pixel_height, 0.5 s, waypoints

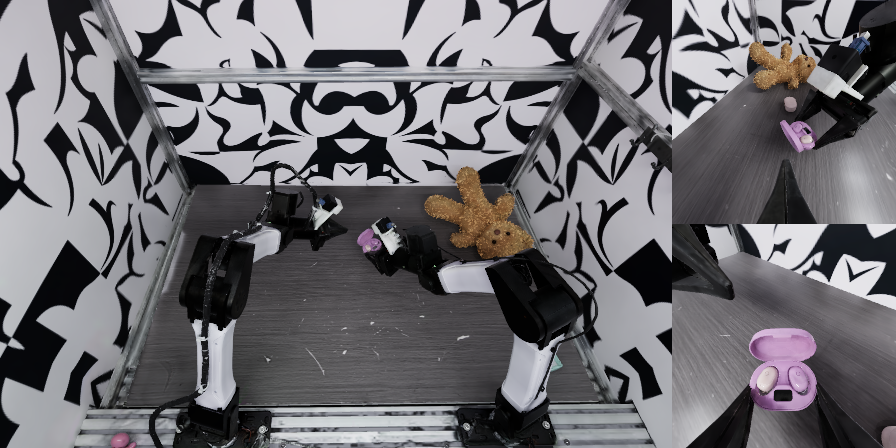R 119 807 546, -59 53 61, 72 2 69, 58. L 25 750 571, 92 34 22, 24 -4 -97, 0. Camera 879, 1 78 62, 100 -1 0

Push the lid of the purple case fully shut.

R376251085504488503494 L348229120501497502500
